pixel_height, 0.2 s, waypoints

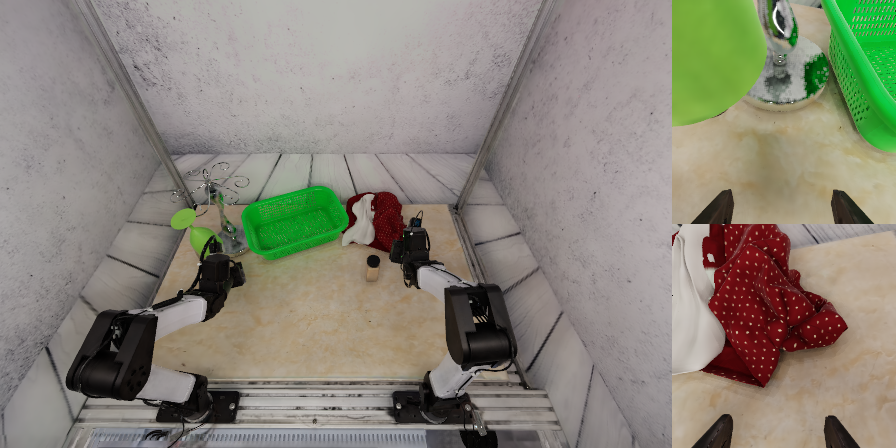R 225 775 584, 5 61 79, 98 11 -15, 59. L -356 800 517, -17 58 80, 97 -6 25, 58. Camera 888, 0 75 67, 100 1 0

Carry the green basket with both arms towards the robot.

R394241122493494513499 L232265104498486492501
